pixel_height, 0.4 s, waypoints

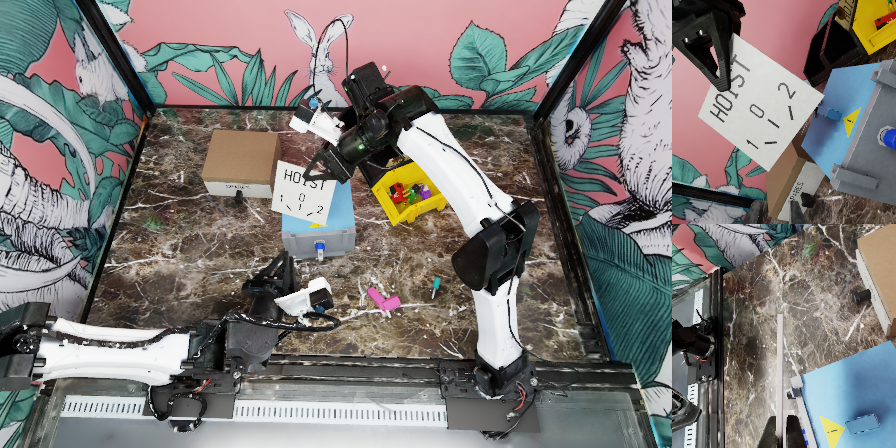R -51 609 429, -78 61 -14, 19 44 88, 3. L -95 670 278, 24 10 97, 37 91 -18, 15. Camera 875, 0 88 47, 100 0 0

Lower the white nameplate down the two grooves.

R316187272526484490497 L281296158491521508499
